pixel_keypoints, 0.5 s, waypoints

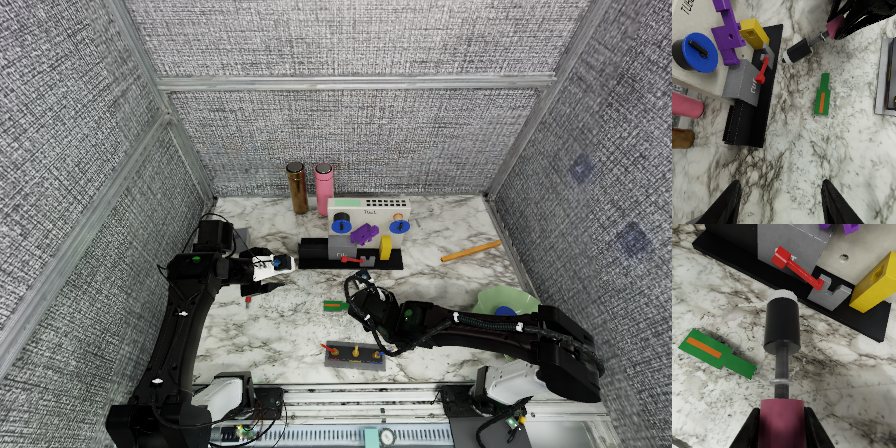R 94 214 816, -17 -7 98, 90 -41 12, 28. L -144 122 731, 61 16 78, 14 94 -30, 55. Camera 887, -1 -63 -78

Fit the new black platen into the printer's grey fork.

R533610589531580578538579567 L401571500444597499441549502
